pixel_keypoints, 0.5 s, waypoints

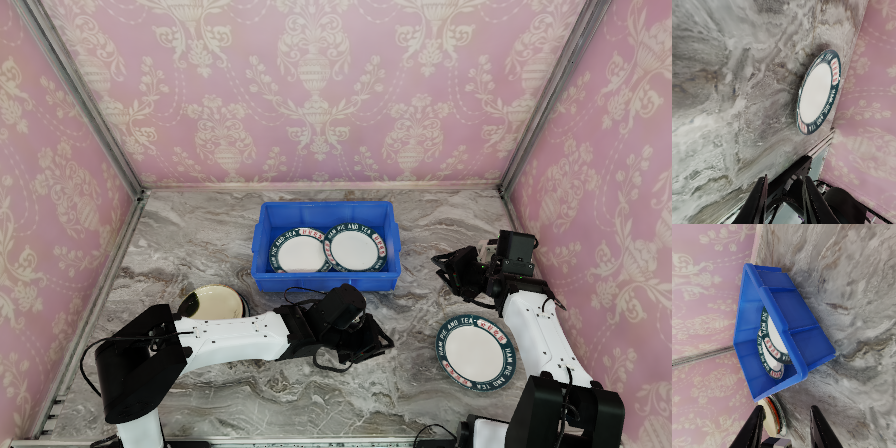R 226 91 846, -51 -12 85, 39 86 35, 34. L 101 255 807, 76 35 55, 63 -59 -50, 27. Camera 887, -1 -63 -78

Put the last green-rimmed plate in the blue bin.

R676581500626541503632577504 L539659517591664506572679515
